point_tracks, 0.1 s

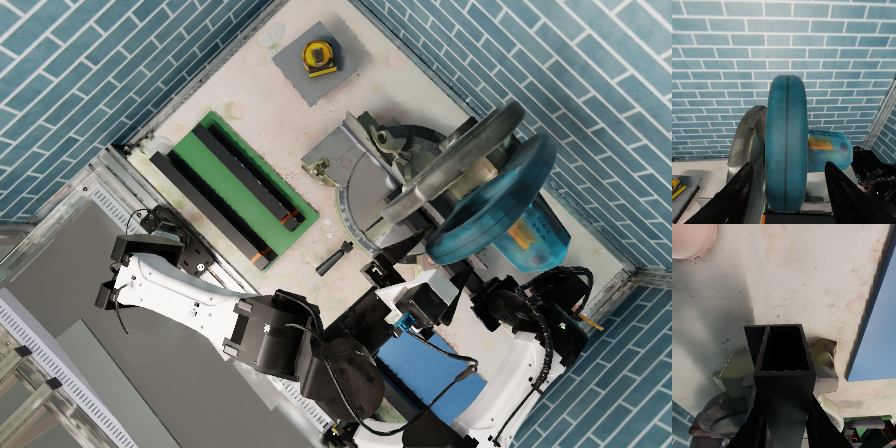R 314 151 782, -9 -6 99, -76 65 -4, 30. L 129 35 426, 75 -66 10, 66 75 -5, 64. Camera 909, 0 -5 -100
0: (511.2, 308.8, 0.663)
1: (487.8, 285.4, 0.783)
2: (470.8, 300.3, 0.781)
10: (369.9, 322.4, 0.415)
11: (468.3, 280.2, 0.424)
12: (420.3, 227.2, 0.429)

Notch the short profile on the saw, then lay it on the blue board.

0: (511.8, 308.7, 0.663)
1: (483.9, 289.8, 0.782)
2: (477.0, 295.7, 0.782)
10: (381.6, 313.6, 0.422)
11: (466.6, 262.6, 0.437)
12: (443.4, 234.9, 0.438)
